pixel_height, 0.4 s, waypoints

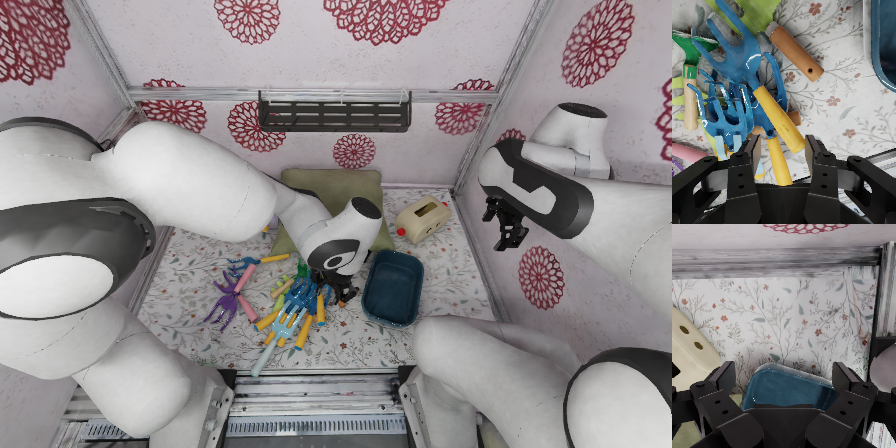R 398 566 434, -1 100 0, -2 0 -100, 85. L -12 740 349, -25 96 -12, 84 15 -52, 40. Camera 868, 1 78 63, 100 -1 0

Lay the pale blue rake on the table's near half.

R492233302500500500500 L304313122498493511499
